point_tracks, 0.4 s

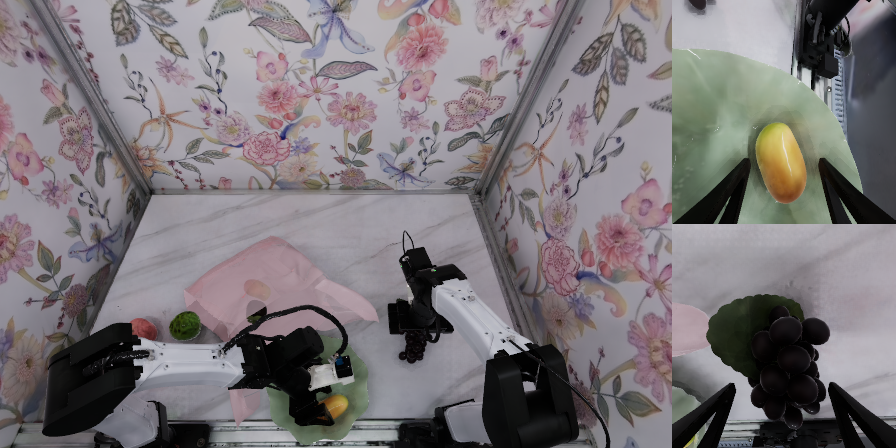R 188 248 846, 2 59 81, 100 -2 -1, 93. L -18 388 764, 59 67 44, 10 48 -87, 70. Camera 884, 1 -64 -77
0: (424.2, 308.3, 0.749)
1: (391.3, 328.6, 0.847)
2: (439.0, 327.7, 0.846)
10: (291.5, 377.8, 0.711)
11: (329.3, 425.3, 0.725)
12: (326.0, 386.3, 0.803)

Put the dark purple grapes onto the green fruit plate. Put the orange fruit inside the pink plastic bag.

0: (422.2, 309.7, 0.769)
1: (389.6, 328.7, 0.867)
2: (436.2, 327.8, 0.868)
10: (295.5, 381.2, 0.721)
11: (333.0, 426.8, 0.738)
12: (327.9, 388.3, 0.816)
